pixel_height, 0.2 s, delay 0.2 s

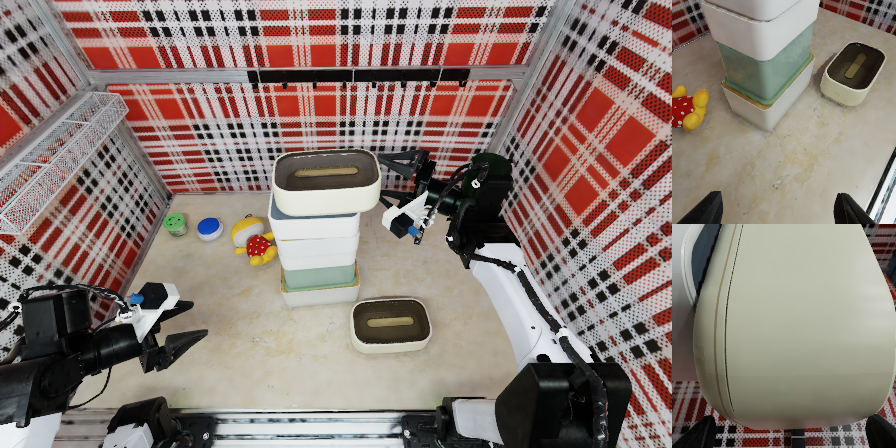R 88 384 436, -89 -1 45, 1 -100 -1, 88. L -269 531 210, 68 50 54, 62 1 -79, 62. Camera 795, 0 77 64, 100 1 0

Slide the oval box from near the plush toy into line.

R401168436499497500499 L193320265500500500501
